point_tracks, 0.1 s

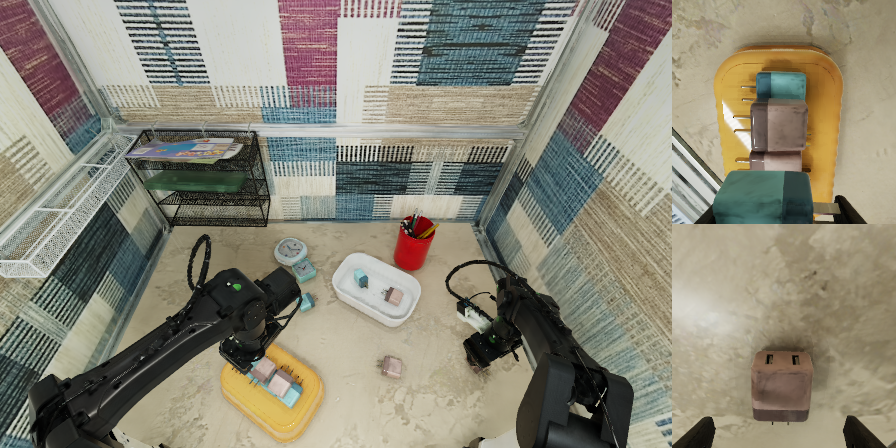R 367 324 773, -1 69 72, 90 -31 31, 74. L -172 267 653, -13 63 77, 55 -60 59, 60. Camera 840, 1 -69 -73
0: (502.5, 332.9, 0.687)
1: (468.9, 362.5, 0.759)
2: (497.1, 345.9, 0.788)
10: (249.6, 330.1, 0.561)
11: (267.1, 335.6, 0.677)
12: (240.3, 367.6, 0.629)

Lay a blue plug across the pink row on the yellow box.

0: (501.7, 334.2, 0.690)
1: (469.2, 362.4, 0.764)
2: (495.6, 347.9, 0.790)
10: (250.9, 330.8, 0.566)
11: (261.6, 344.0, 0.670)
12: (248.5, 359.6, 0.646)
